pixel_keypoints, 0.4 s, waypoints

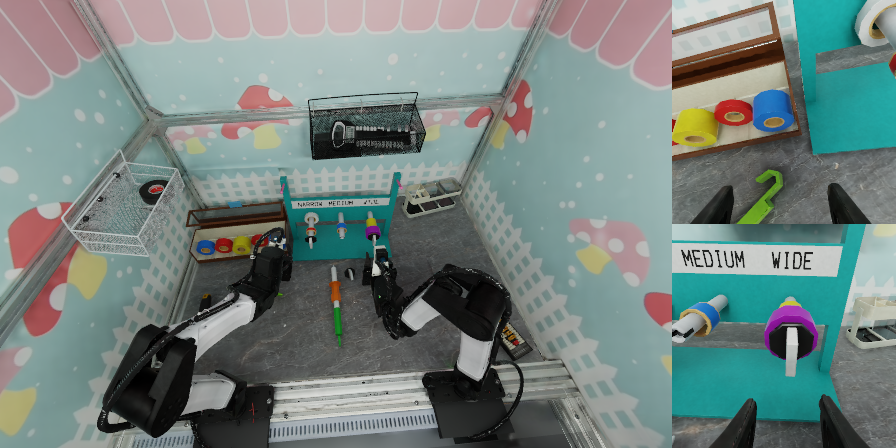R 124 102 852, -7 -71 70, 100 -7 3, 43. L -190 106 843, -9 -31 95, 98 12 13, 62. Camera 852, -1 -64 -77

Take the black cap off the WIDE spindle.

R544578518527529509550528509 L462601473479551448449551450
